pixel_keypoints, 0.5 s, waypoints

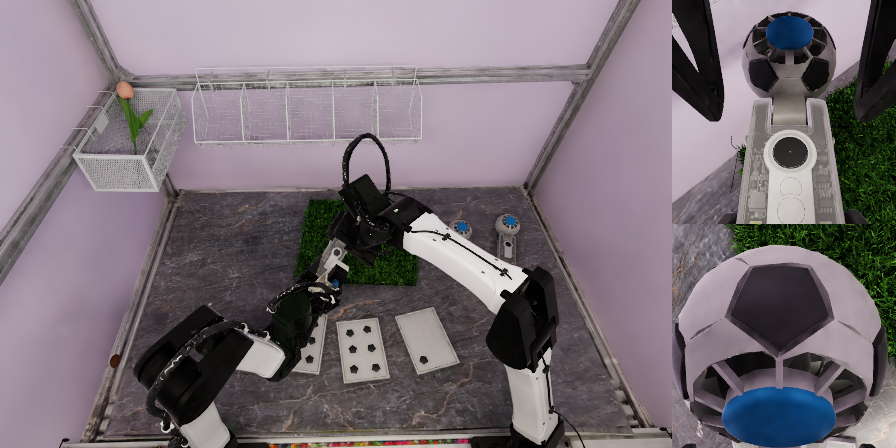R 18 44 868, -38 22 90, 80 57 20, 73. L -20 98 873, 33 -68 65, 80 57 19, 46. Camera 878, -1 -64 -77

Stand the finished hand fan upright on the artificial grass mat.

R527515529488512525521546526 L472628500495567495488560505
